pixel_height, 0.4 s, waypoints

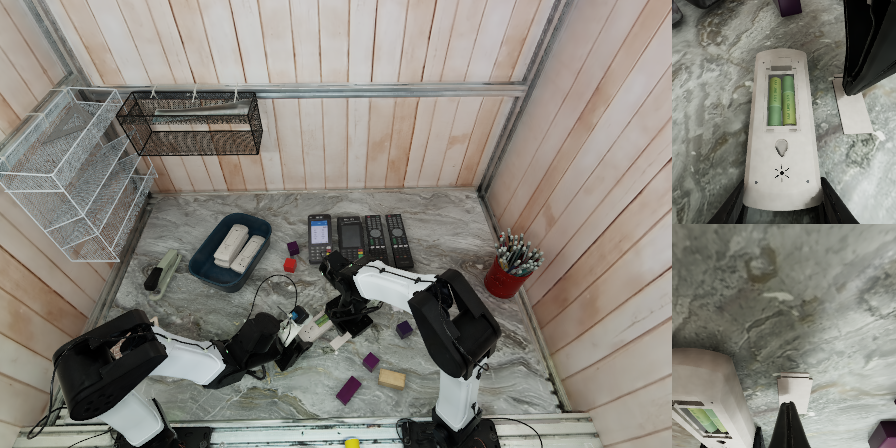R 8 866 374, -18 98 -10, 65 4 -76, 0. L -93 878 365, 60 63 49, 63 0 -78, 49. Camera 891, -1 77 64, 100 1 0

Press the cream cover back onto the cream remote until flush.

R343332025500500500536 L302337013500500500493
